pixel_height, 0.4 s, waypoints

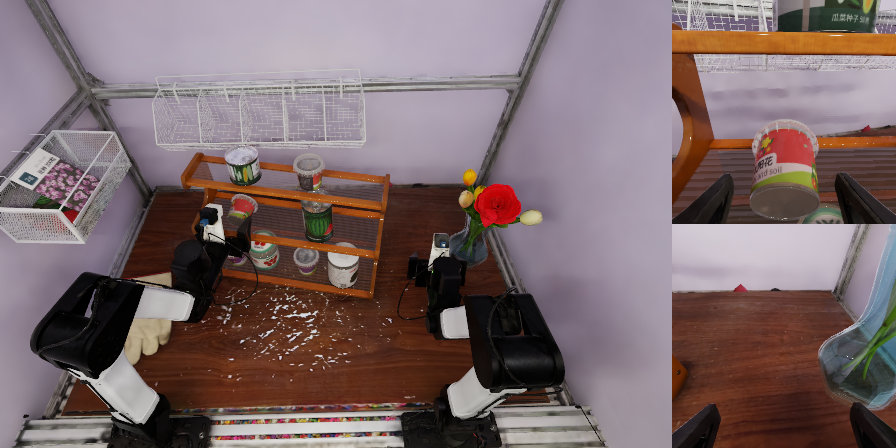R 255 766 532, 14 34 93, 99 -7 -13, 92. L -261 667 582, 22 -2 98, 98 0 -22, 76. Camera 871, 0 76 65, 100 0 0

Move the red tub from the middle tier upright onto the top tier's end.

R434257105 L239212194483500504499
